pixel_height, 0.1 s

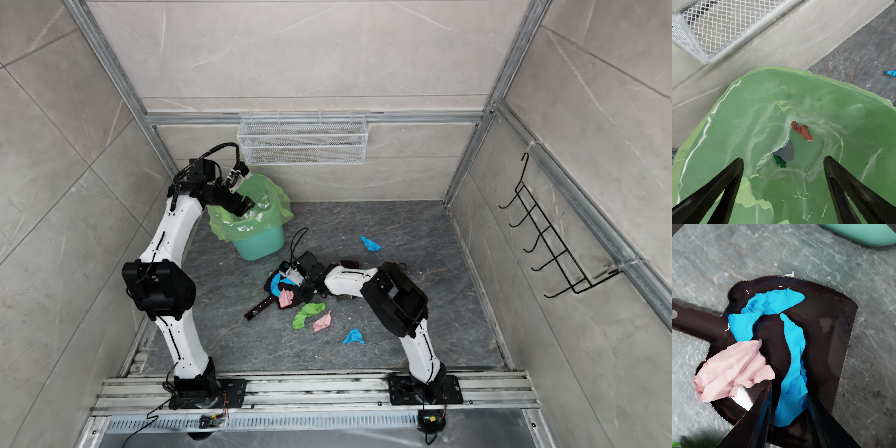R -128 883 434, -47 84 27, 49 -1 87, 31. L -319 643 649, 28 72 64, 81 18 -56, 86. Camera 902, 0 77 64, 100 0 0

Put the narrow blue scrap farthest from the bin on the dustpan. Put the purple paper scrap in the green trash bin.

R300289019500500500501 L242199258500500500501
